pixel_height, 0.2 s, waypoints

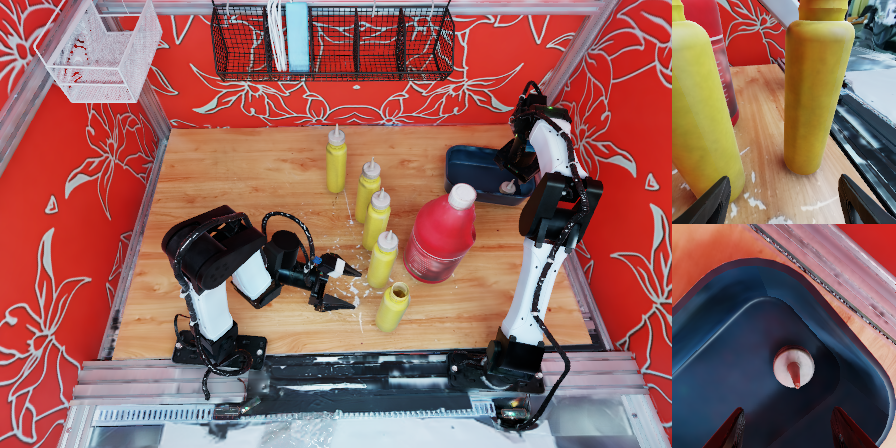R 494 789 638, 23 96 17, 62 -1 -79, 55. L 48 787 302, 96 15 -22, -22 -1 -98, 76. Camera 871, 1 86 51, 100 -1 0

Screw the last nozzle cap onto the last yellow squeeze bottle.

R513173082502500501499 L359297085500494504501
